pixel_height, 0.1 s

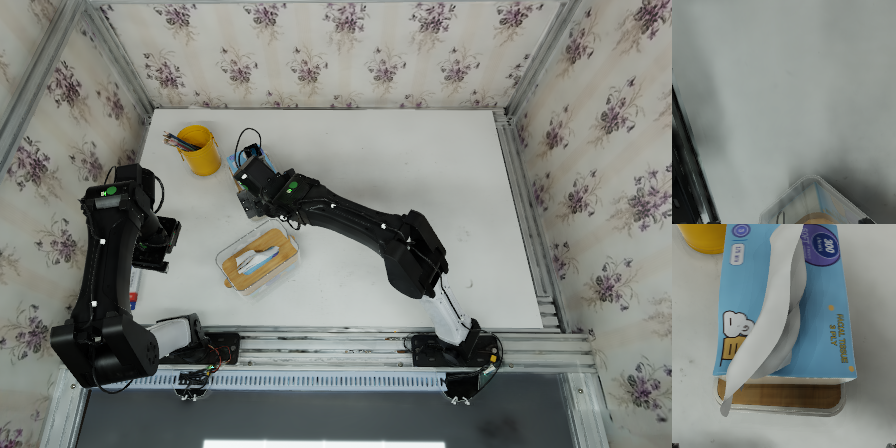R -170 800 506, -31 73 61, 88 -2 48, 88. L -375 797 334, -6 100 1, 13 0 99, 58. Camera 965, 0 89 46, 100 1 0

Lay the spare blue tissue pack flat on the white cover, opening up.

R267189180500501502501 L165256173499499500499
